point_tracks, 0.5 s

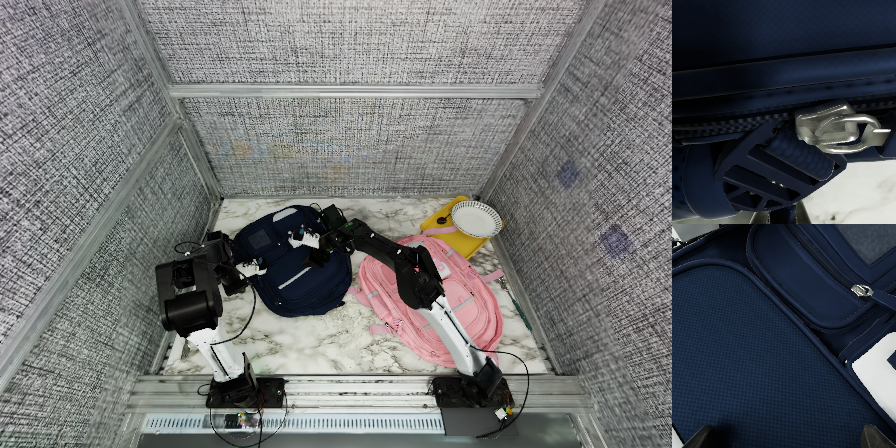R -106 109 981, -73 42 54, 1 -78 62, 78. L -322 220 948, 8 59 80, 52 66 -54, 11. Camera 886, 0 -64 -77
0: (330.2, 241.7, 0.916)
1: (304.8, 267.1, 0.951)
2: (306.9, 243.4, 1.012)
10: (227.2, 272.7, 0.852)
11: (242.7, 292.4, 0.939)
12: (239.7, 285.2, 0.956)

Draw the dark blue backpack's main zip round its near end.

0: (331.3, 246.5, 0.930)
1: (307.8, 272.7, 0.966)
2: (309.9, 249.9, 1.029)
10: (235.2, 286.3, 0.799)
11: (251.1, 304.0, 0.890)
12: (247.5, 299.9, 0.900)
